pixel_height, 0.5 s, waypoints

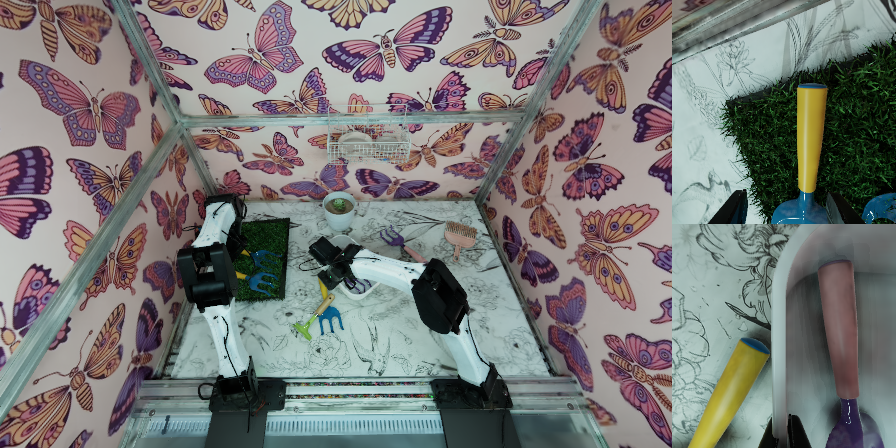R -22 843 463, -16 92 37, 75 -13 65, 3. L -362 789 484, -28 94 -20, 28 28 92, 43. Camera 905, -1 77 63, 100 1 0

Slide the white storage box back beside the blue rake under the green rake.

R328275060501510498497 L229263117500500499499
